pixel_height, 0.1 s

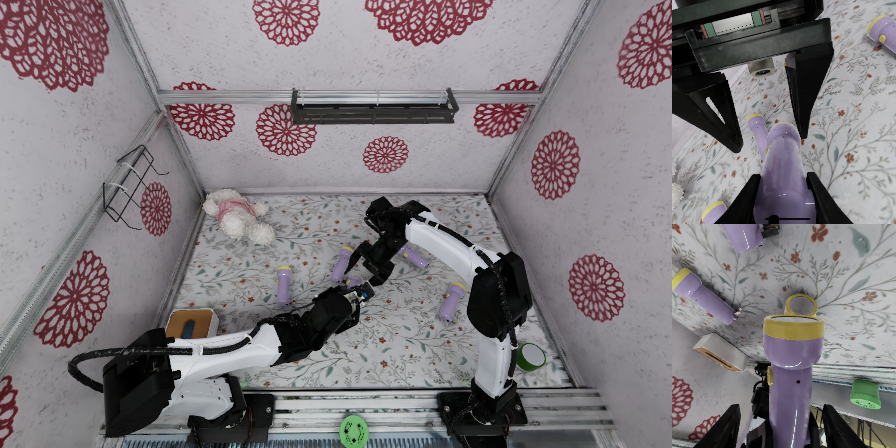R 56 721 413, -55 80 -25, 76 34 -56, 59. L 30 722 366, 43 49 76, 59 48 -65, 37. Camera 888, 0 77 64, 100 0 0

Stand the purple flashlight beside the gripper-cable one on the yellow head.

R359280171499501496501 L339299173493508507463
